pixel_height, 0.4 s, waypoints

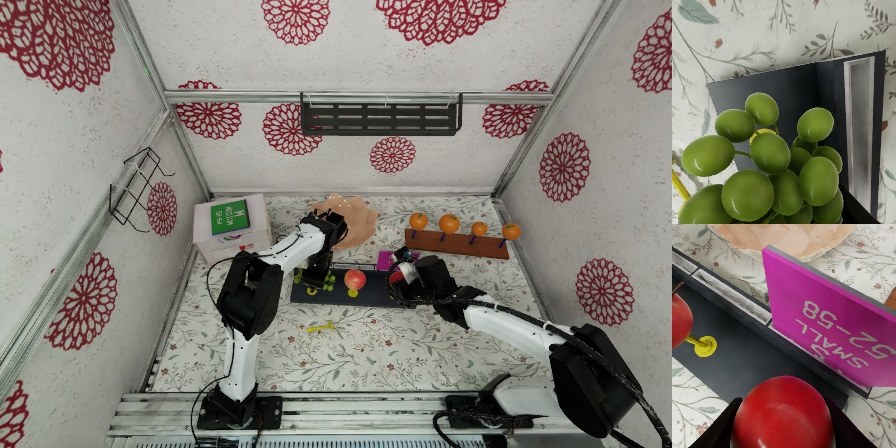R 186 792 429, -37 70 60, 85 0 53, 56. L -57 823 457, -11 99 3, 24 -1 97, 59. Camera 894, 0 78 63, 100 0 0

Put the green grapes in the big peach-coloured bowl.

R399281102499499499495 L318238164531546524490
